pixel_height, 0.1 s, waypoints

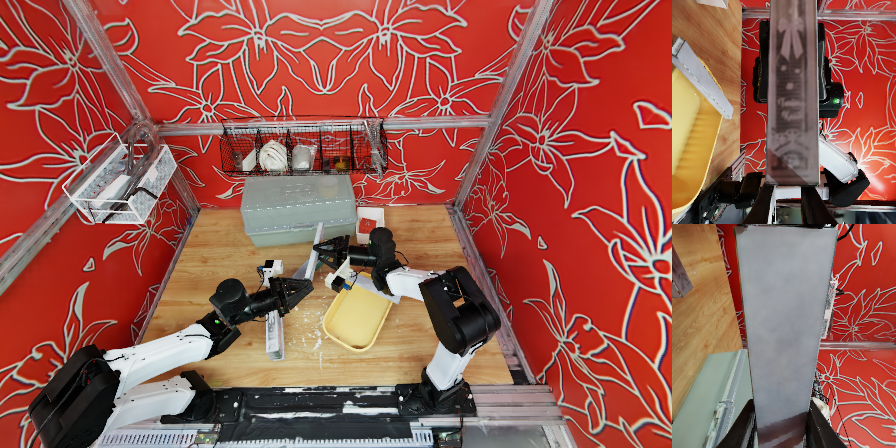R -68 630 464, -99 0 16, 0 -100 2, 32. L -89 630 353, 92 4 38, 3 -100 3, 16. Camera 859, -2 74 67, 100 3 0

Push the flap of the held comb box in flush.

R318252228499500500493 L306289229501496500499
